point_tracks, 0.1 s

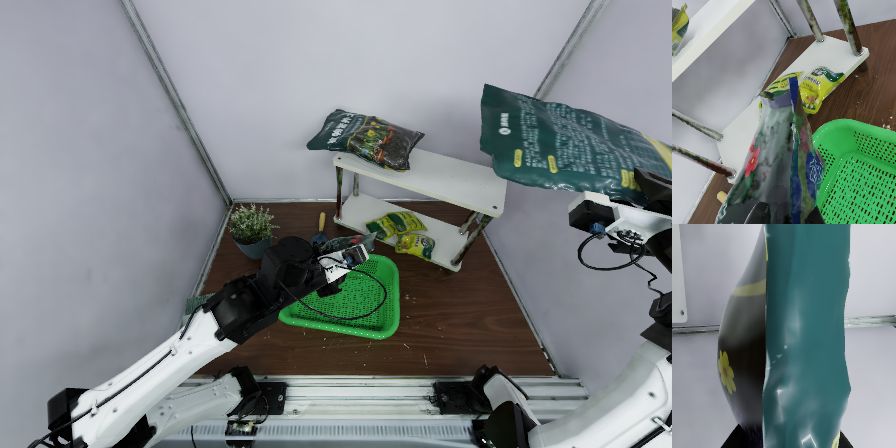R 439 -56 352, 9 -77 63, 5 -63 -77, 35. L 23 78 534, 68 -23 70, 42 90 -11, 20. Camera 792, -1 -65 -76
0: (699.5, 255.1, 0.276)
1: (610.6, 200.0, 0.373)
2: (648.1, 172.2, 0.330)
10: (305.6, 278.7, 0.451)
11: (349.8, 266.1, 0.532)
12: (342.4, 250.1, 0.537)

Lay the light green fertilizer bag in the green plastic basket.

0: (699.5, 255.1, 0.276)
1: (621.6, 191.9, 0.359)
2: (635.1, 181.9, 0.344)
10: (304.2, 299.0, 0.476)
11: (342.2, 280.2, 0.565)
12: (341.0, 272.4, 0.562)
